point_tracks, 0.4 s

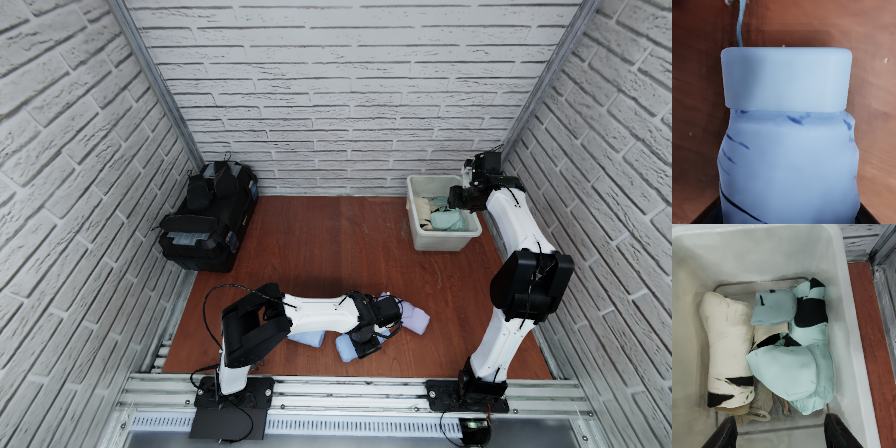R 399 -73 875, 7 5 100, 99 9 -8, 53. L 77 342 799, 11 58 81, 40 72 -57, 61. Camera 861, -1 -62 -78
0: (475.4, 195.8, 0.756)
1: (447.5, 200.6, 0.878)
2: (470.7, 202.5, 0.872)
10: (360.7, 328.5, 0.702)
11: (368.4, 352.8, 0.776)
12: (356.1, 326.7, 0.822)

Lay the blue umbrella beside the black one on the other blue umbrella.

0: (475.4, 195.8, 0.756)
1: (447.3, 200.6, 0.878)
2: (470.9, 202.5, 0.872)
10: (338.5, 312.0, 0.647)
11: (348.5, 330.8, 0.734)
12: (339.0, 319.9, 0.754)
